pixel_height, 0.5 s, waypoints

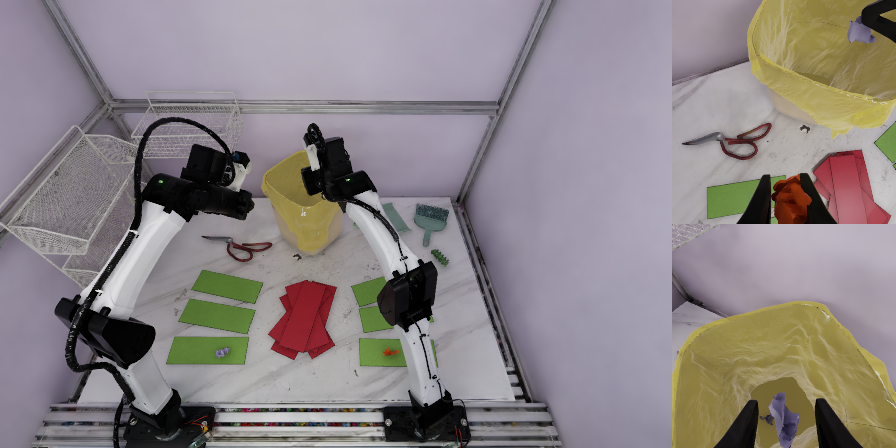R -60 601 664, -40 53 75, 88 -1 48, 40. L -219 593 540, 25 77 58, 93 -4 -36, 16. Camera 905, 1 78 63, 100 -1 0

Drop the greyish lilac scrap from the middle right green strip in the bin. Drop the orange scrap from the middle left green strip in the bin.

R318174320501498499522 L266187324518504493484
